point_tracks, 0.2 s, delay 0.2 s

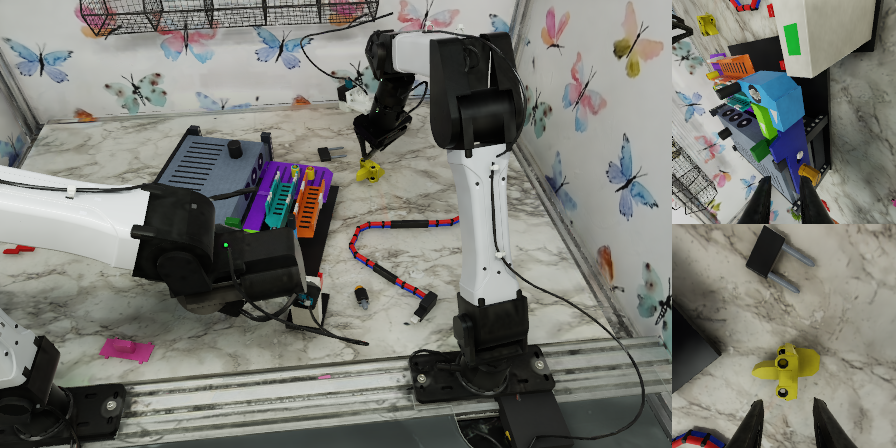R 75 -151 980, -16 53 83, 73 -50 46, 38. L -131 52 671, 1 -5 100, -31 95 5, 22. Camera 685, -1 -69 -72
0: (388.1, 105.9, 0.880)
1: (362.9, 155.8, 0.967)
2: (383.1, 143.5, 0.994)
10: (219.9, 275.2, 0.551)
11: (236.6, 275.8, 0.672)
12: (245.8, 247.0, 0.670)

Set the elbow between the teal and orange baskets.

0: (384.8, 115.4, 0.902)
1: (360.6, 163.8, 0.987)
2: (380.4, 151.7, 1.015)
10: (220.0, 275.0, 0.551)
11: (236.7, 275.5, 0.672)
12: (245.8, 247.1, 0.670)
